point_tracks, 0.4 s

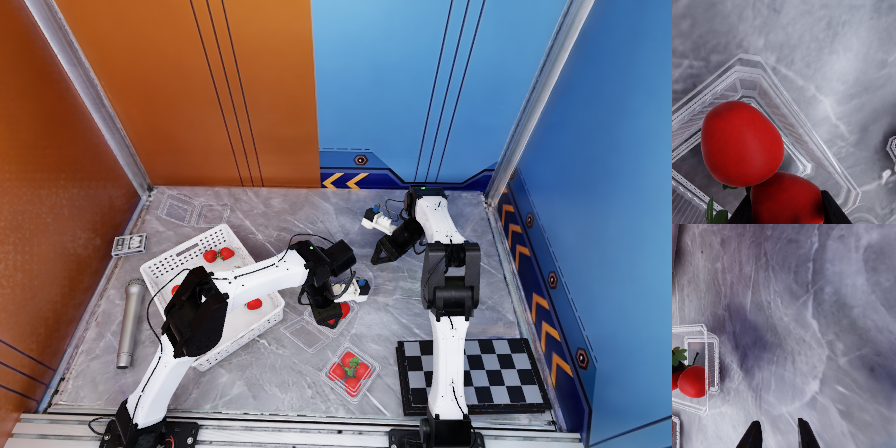R 112 95 1011, -57 59 57, 54 -24 80, 22. L -14 239 946, 19 71 68, 30 61 -73, 37. Camera 920, -1 -64 -77
0: (408.0, 233.6, 0.942)
1: (374.0, 261.7, 0.994)
2: (381.1, 256.7, 1.027)
10: (319.8, 290.5, 0.865)
11: (333.6, 327.9, 0.925)
12: (327.2, 309.7, 0.967)

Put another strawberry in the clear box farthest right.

0: (407.9, 233.6, 0.942)
1: (374.0, 261.7, 0.994)
2: (381.0, 256.8, 1.027)
10: (320.8, 291.7, 0.866)
11: (334.2, 327.6, 0.929)
12: (328.9, 313.1, 0.963)
